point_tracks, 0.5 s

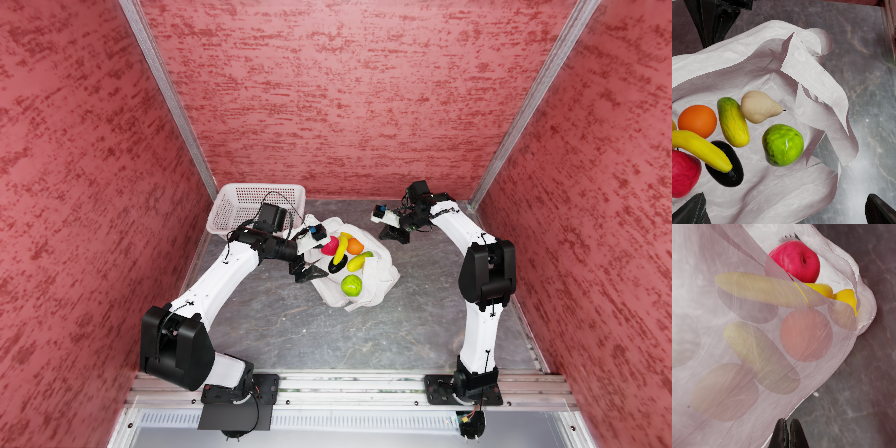R 159 41 922, -64 40 66, 16 -77 62, 0. L -41 100 762, 79 28 54, 17 75 -64, 88. Camera 883, 1 -64 -77
0: (411.5, 222.0, 0.842)
1: (382.5, 238.4, 0.915)
2: (382.8, 233.8, 0.928)
10: (283.3, 249.7, 0.696)
11: (324.1, 276.4, 0.727)
12: (318.9, 244.3, 0.796)

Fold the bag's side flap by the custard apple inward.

0: (395.0, 236.2, 0.848)
1: (366.0, 251.4, 0.916)
2: (366.5, 246.7, 0.928)
10: (283.3, 249.6, 0.697)
11: (324.2, 276.4, 0.727)
12: (319.0, 244.1, 0.796)
